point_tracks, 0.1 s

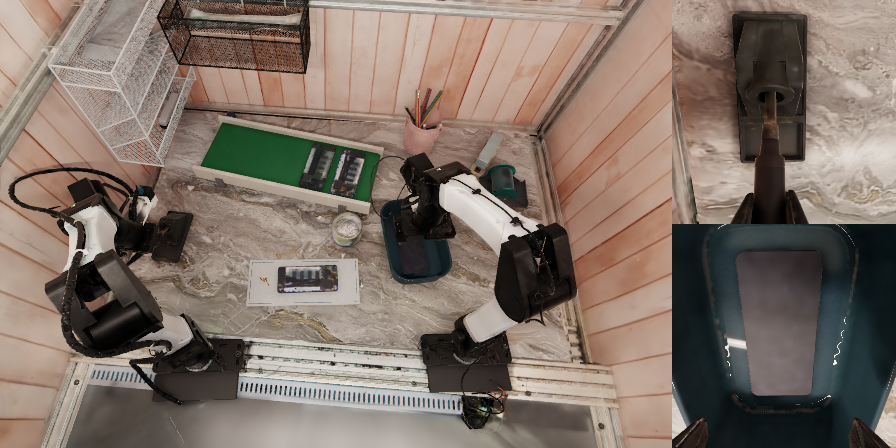R 200 34 935, 0 47 88, 100 -8 4, 86. L -445 44 931, 4 23 97, 99 12 -7, 19. Camera 942, 0 -46 -89
0: (429.2, 213.4, 0.830)
1: (397.0, 240.0, 0.933)
2: (440.4, 236.4, 0.938)
10: (121.8, 232.2, 0.814)
11: (158.5, 243.4, 0.929)
12: (143.2, 241.5, 0.932)

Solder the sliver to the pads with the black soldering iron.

0: (429.2, 213.4, 0.830)
1: (396.9, 240.0, 0.933)
2: (440.6, 236.3, 0.938)
10: (109.6, 244.0, 0.770)
11: (146.5, 254.8, 0.885)
12: (138.3, 253.8, 0.887)
